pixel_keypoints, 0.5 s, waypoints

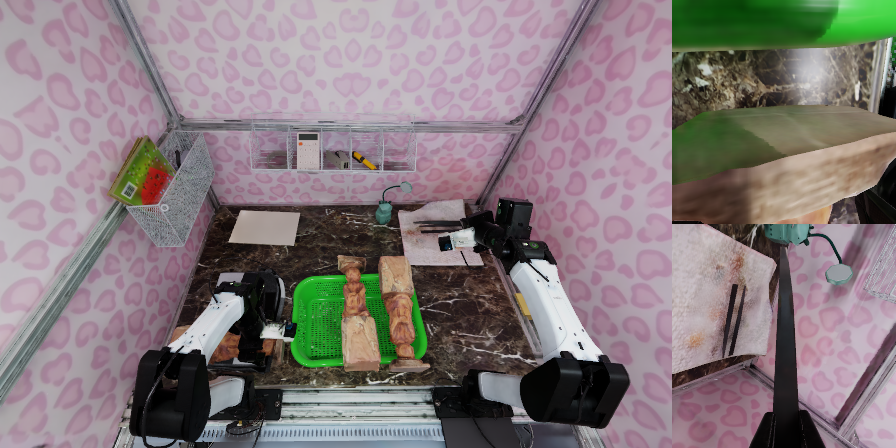R 368 -1 799, -9 -25 96, -32 -91 -27, 15. L -205 350 802, 16 77 62, -1 63 -78, 91. Camera 889, -1 -65 -76

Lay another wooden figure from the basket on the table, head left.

R655518499629505497628495502 L405621409417694411428630427
